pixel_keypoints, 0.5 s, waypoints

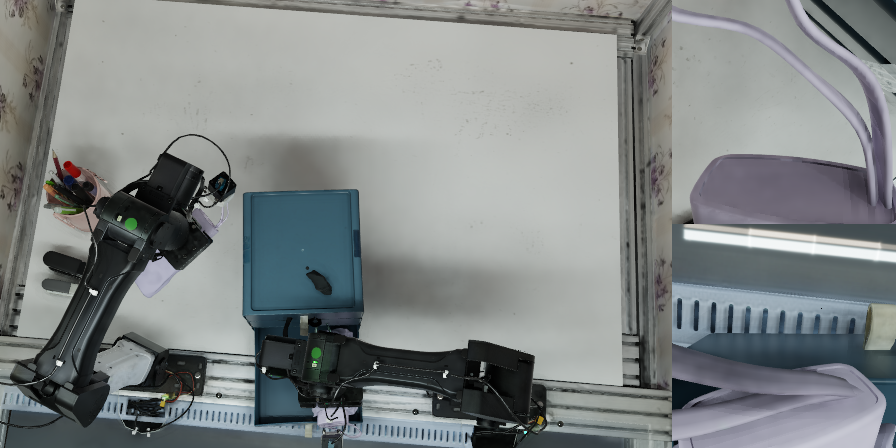R -6 290 1339, 3 48 88, -100 4 1, 47. L -232 16 1254, 10 8 99, 67 73 -13, 48. Camera 1455, 0 -26 -97

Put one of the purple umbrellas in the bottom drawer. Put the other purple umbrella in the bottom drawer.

R492700521499725523486726522 L329507500358523502348508498
